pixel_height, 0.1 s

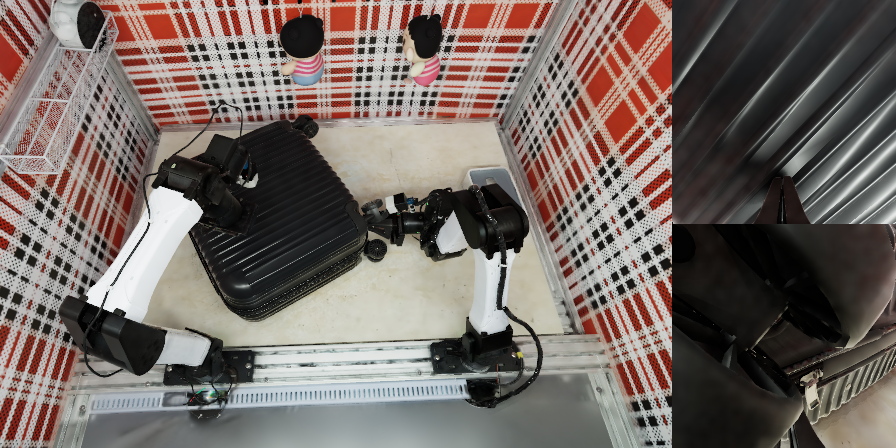R 72 832 484, -100 1 -1, -1 0 100, 8. L -203 699 402, 8 97 21, 96 -1 -29, 0. Camera 930, 0 86 50, 100 1 0

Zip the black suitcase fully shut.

R366224099499500500513 L239240211485500506500
